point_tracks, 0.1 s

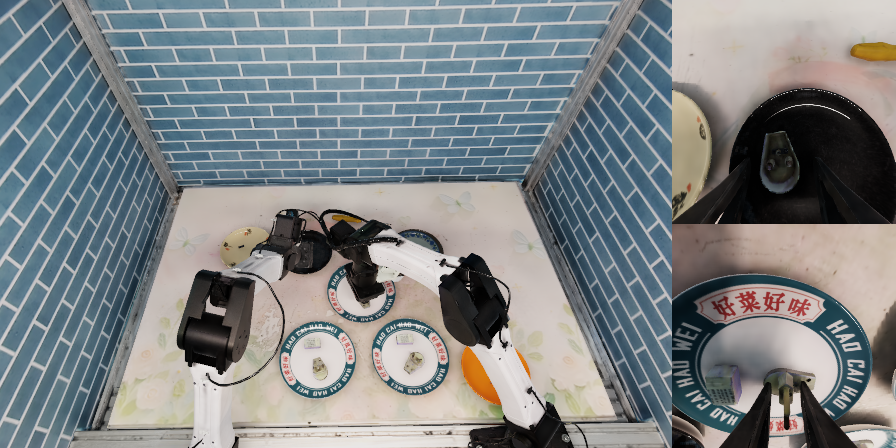R 69 184 963, 2 63 77, 36 72 -59, 28. L -113 80 1049, 6 1 100, 100 4 -6, 63. Camera 899, -1 -62 -79
0: (364.8, 270.5, 0.870)
1: (359.0, 287.8, 0.977)
2: (366.5, 303.2, 0.949)
10: (287.7, 255.5, 0.929)
11: (310.3, 253.0, 1.047)
12: (281.2, 251.7, 1.052)

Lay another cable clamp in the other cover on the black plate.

0: (364.7, 270.5, 0.870)
1: (361.1, 292.2, 0.969)
2: (364.3, 298.6, 0.957)
10: (287.7, 255.5, 0.929)
11: (304.7, 252.7, 1.048)
12: (286.7, 252.0, 1.051)
